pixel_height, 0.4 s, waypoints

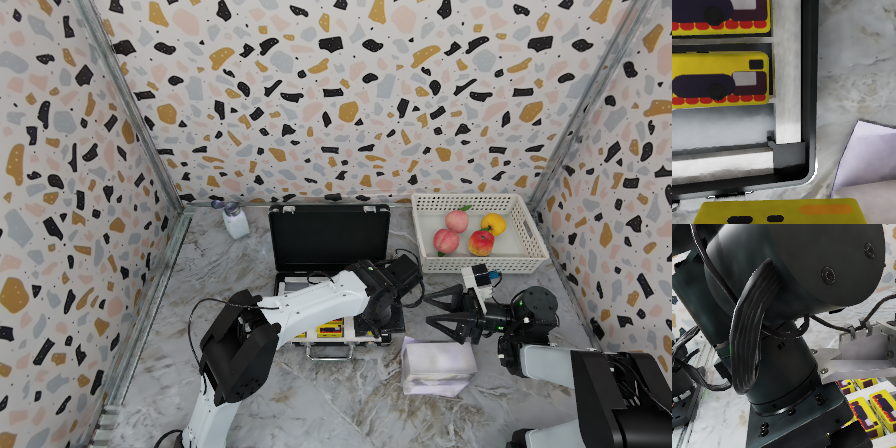R 192 666 375, -99 -1 14, 13 31 94, 59. L 102 782 396, 17 97 18, 99 -17 0, 60. Camera 873, 0 74 67, 100 0 0

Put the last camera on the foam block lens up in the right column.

R437314197495499500501 L369330066502501521487
